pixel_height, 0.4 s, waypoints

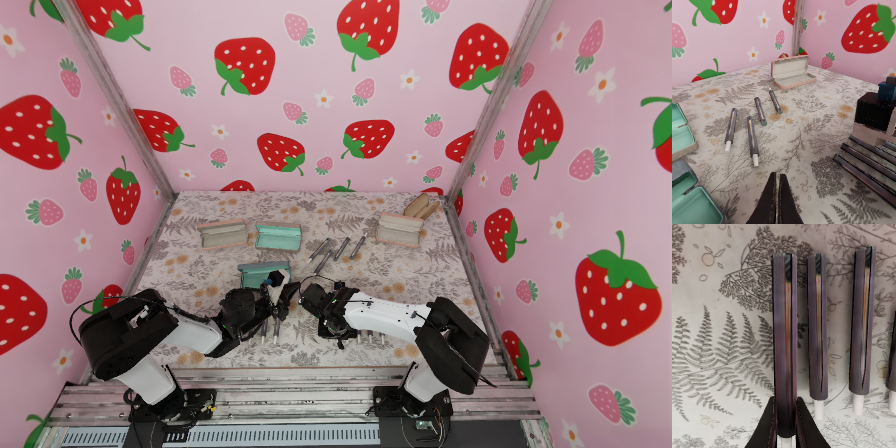R 29 852 326, 3 97 23, 100 -2 -5, 14. L -93 776 419, 71 18 69, 70 -1 -72, 3. Camera 893, 2 76 65, 100 -3 0

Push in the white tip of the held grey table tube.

R335329026506494502486 L296286118500500500501
